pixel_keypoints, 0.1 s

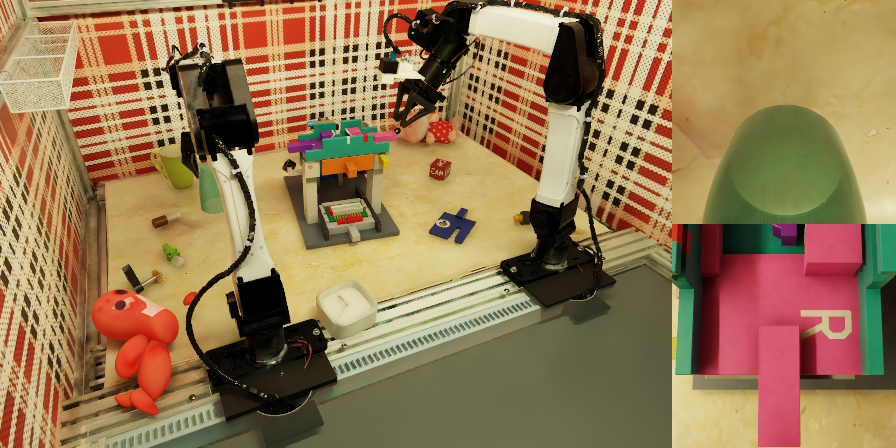R 146 -234 1013, -54 76 36, -26 -56 79, 34. L -280 -120 1037, -6 67 74, 98 -10 18, 59. Camera 640, 0 -82 -58

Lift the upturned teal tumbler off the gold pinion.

R599270500571350498560334503 L373366521395426520364429522
